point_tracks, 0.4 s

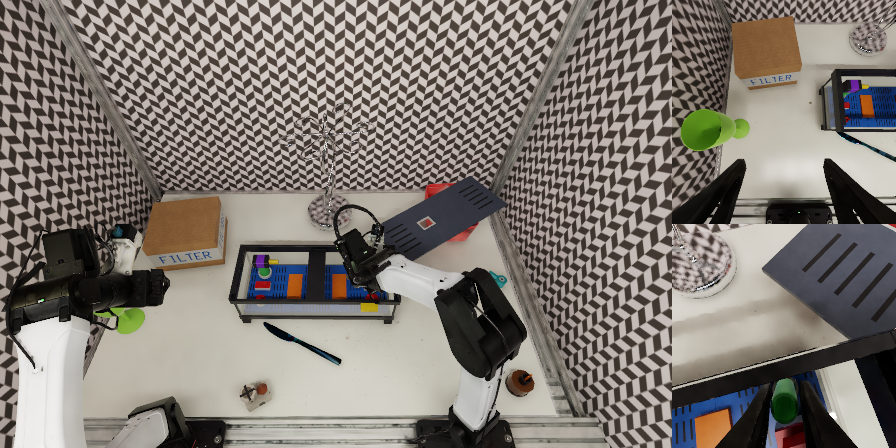R 92 119 945, 14 5 99, 97 21 -15, 30. L -383 120 708, 0 7 100, 100 -1 0, 77. Camera 889, -1 -63 -78
0: (368.2, 272.1, 0.827)
1: (361.4, 266.3, 0.949)
2: (379.9, 270.6, 0.942)
10: (105.5, 291.3, 0.588)
11: (168.8, 283.8, 0.708)
12: (120.6, 284.0, 0.708)

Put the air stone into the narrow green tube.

0: (371.6, 257.8, 0.773)
1: (365.0, 254.6, 0.895)
2: (384.5, 258.7, 0.887)
10: (105.5, 291.4, 0.588)
11: (168.5, 283.8, 0.708)
12: (120.8, 284.0, 0.708)
